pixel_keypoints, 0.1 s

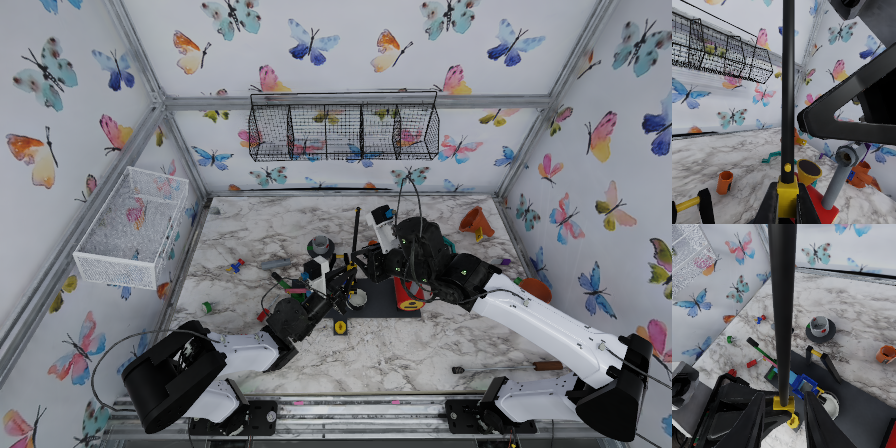R 56 68 704, -65 -9 75, 75 -23 62, 33. L 34 110 738, 68 -66 31, 66 36 -66, 13. Camera 881, 0 -63 -77

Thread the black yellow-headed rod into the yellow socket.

R564555506512543502530533507 L479626500517572506511567494
